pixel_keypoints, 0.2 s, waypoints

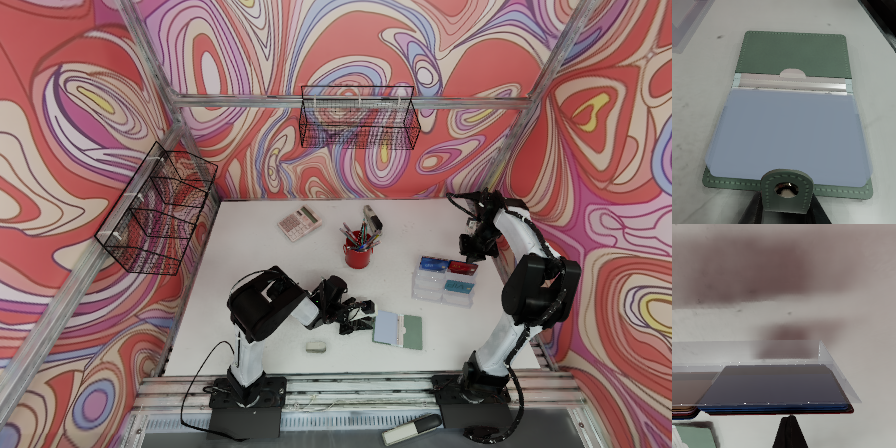R 424 117 879, 0 65 76, 98 15 -12, 0. L 105 316 873, 85 39 34, -9 76 -65, 21. Camera 888, 1 -63 -77

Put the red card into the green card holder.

R646518509628554503635555503 L501632500533656504533641497
